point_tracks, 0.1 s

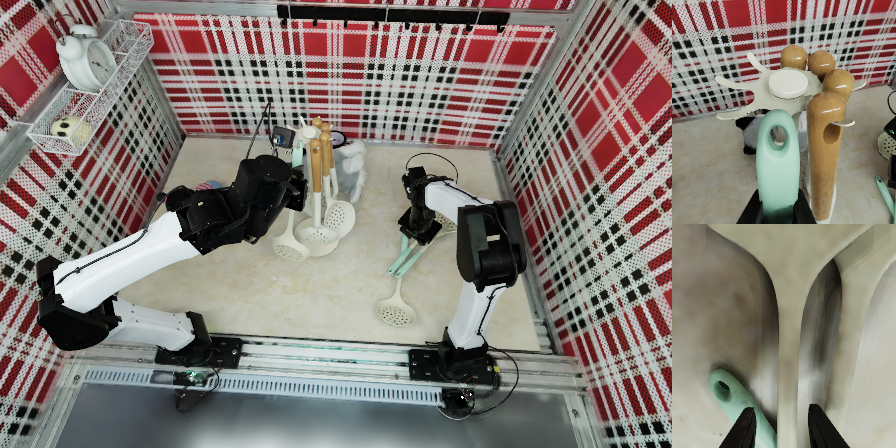R 231 42 999, 9 50 86, 76 53 -38, 31. L -81 -110 697, 28 -56 78, 95 29 -14, 19. Camera 885, 1 -56 -83
0: (421.4, 217.3, 0.895)
1: (408.9, 234.0, 1.009)
2: (423.8, 243.5, 0.989)
10: (269.7, 199.4, 0.603)
11: (304.6, 171.8, 0.694)
12: (286.6, 166.7, 0.699)

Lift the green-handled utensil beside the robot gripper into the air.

0: (422.7, 218.9, 0.897)
1: (409.3, 235.5, 1.010)
2: (423.9, 245.2, 0.991)
10: (271.3, 199.1, 0.605)
11: (301.0, 170.5, 0.698)
12: (291.8, 168.0, 0.701)
